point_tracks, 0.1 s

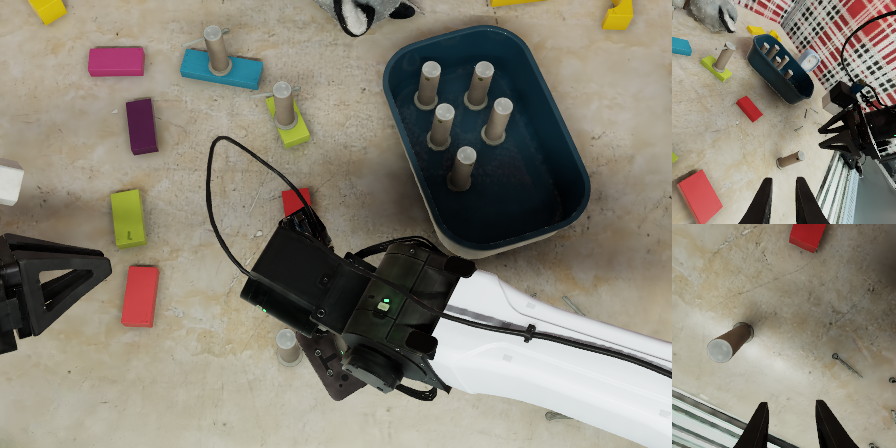R 19 102 772, -8 16 98, 85 -50 15, 31. L -205 35 722, 87 -23 43, 49 32 -81, 15. Camera 853, 0 -36 -93
0: (373.4, 333.1, 0.654)
1: (333.1, 353.1, 0.768)
2: (381.6, 323.1, 0.775)
10: (-61.2, 304.8, 0.670)
11: (97.2, 273.6, 0.708)
12: (86.4, 258.5, 0.737)

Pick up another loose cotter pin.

0: (451.4, 331.6, 0.659)
1: (406.6, 365.9, 0.771)
2: (446.0, 325.5, 0.781)
10: (-61.3, 305.1, 0.670)
11: (97.2, 273.8, 0.708)
12: (86.4, 258.8, 0.736)
